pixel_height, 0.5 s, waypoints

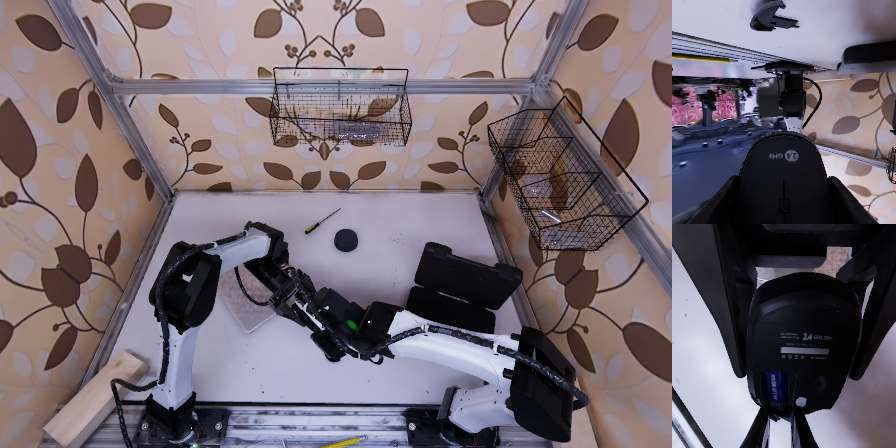R -40 761 311, -41 83 38, 63 -4 77, 12. L -69 753 346, 75 28 -60, 63 -3 77, 58. Camera 893, -1 77 63, 100 1 0

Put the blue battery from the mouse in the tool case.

R323327146501500503496 L310312144497500501459
